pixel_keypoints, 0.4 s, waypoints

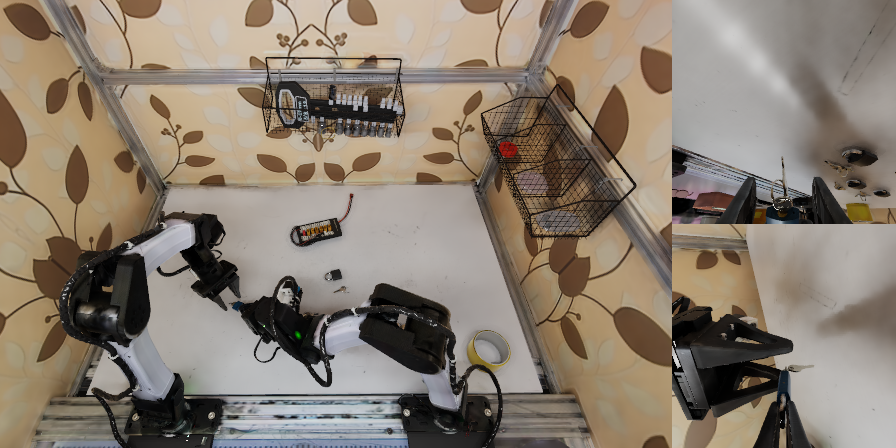R -222 208 851, -75 -16 64, 32 76 56, 3. L -270 195 888, 30 78 54, 61 -60 52, 36. Camera 892, -1 -63 -78

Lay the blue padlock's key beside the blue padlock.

R441652500409623502411630498 L372563501406601501388627496
